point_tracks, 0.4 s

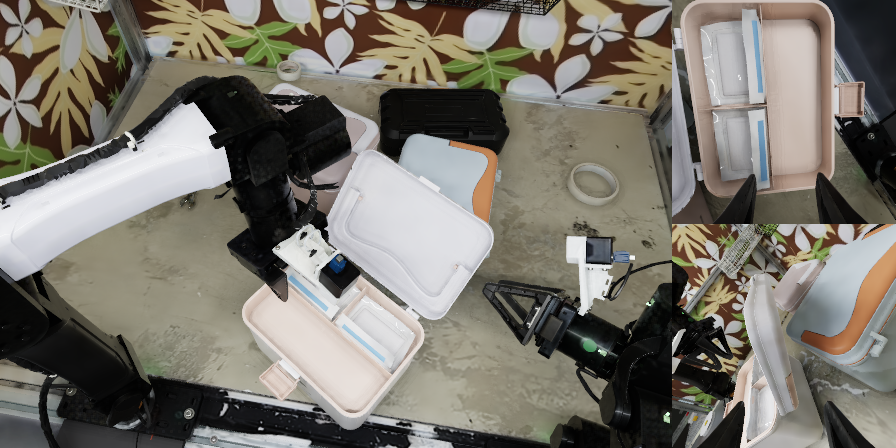R 206 84 610, -74 -44 51, 54 6 84, 63. L -52 70 605, 16 73 67, -69 57 -45, 45. Camera 755, 0 -53 -85
0: (597.3, 344.8, 0.549)
1: (491.1, 293.2, 0.575)
2: (508.2, 289.2, 0.645)
10: (269.6, 208.5, 0.525)
11: (274.8, 297.0, 0.591)
12: (312.7, 264.7, 0.620)

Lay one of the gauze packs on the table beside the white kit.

0: (597.3, 344.8, 0.549)
1: (491.1, 293.2, 0.574)
2: (508.3, 289.2, 0.645)
10: (285.7, 200.1, 0.573)
11: (284.7, 286.1, 0.632)
12: (318.7, 257.3, 0.667)
